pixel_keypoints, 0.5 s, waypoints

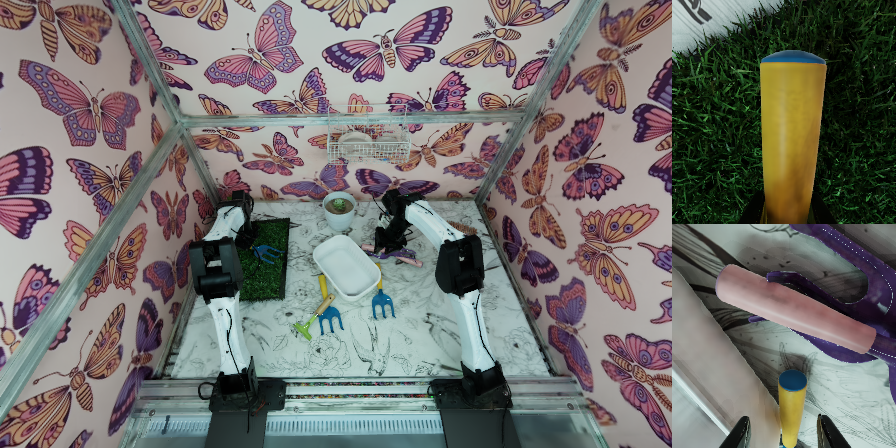R 162 97 990, -29 67 68, 95 14 27, 36. L -328 79 1031, -15 51 85, 37 -77 52, 20. Camera 905, -1 -63 -77

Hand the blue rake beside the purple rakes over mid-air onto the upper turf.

R559513512537546506554549507 L407513514411536502408542511
